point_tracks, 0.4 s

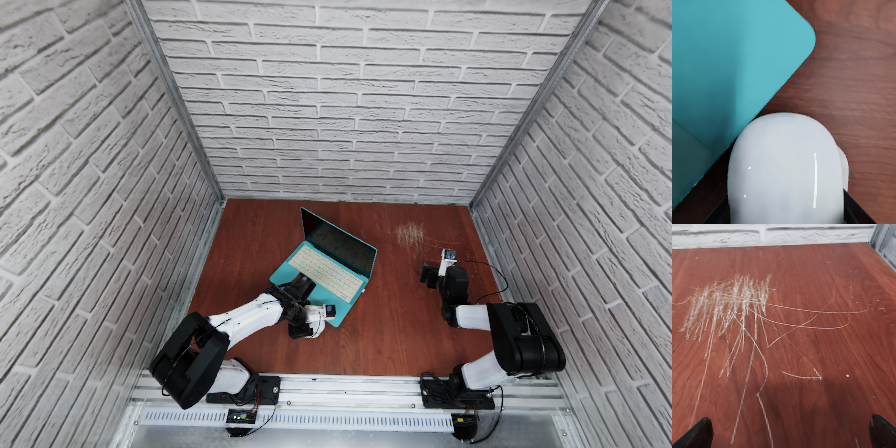R 371 157 974, 12 -41 91, 99 10 -9, 92. L -91 328 879, 27 56 78, 14 78 -61, 58. Camera 918, 3 -62 -79
0: (446.9, 288.0, 0.866)
1: (422.9, 265.6, 0.979)
2: (454.5, 269.2, 0.969)
10: (293.9, 313.6, 0.785)
11: (309.1, 337.0, 0.855)
12: (307.4, 312.8, 0.902)

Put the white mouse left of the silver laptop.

0: (446.6, 287.5, 0.864)
1: (433.6, 266.5, 0.974)
2: (442.5, 267.4, 0.972)
10: (281.3, 304.1, 0.747)
11: (300.3, 325.5, 0.824)
12: (294.6, 304.1, 0.865)
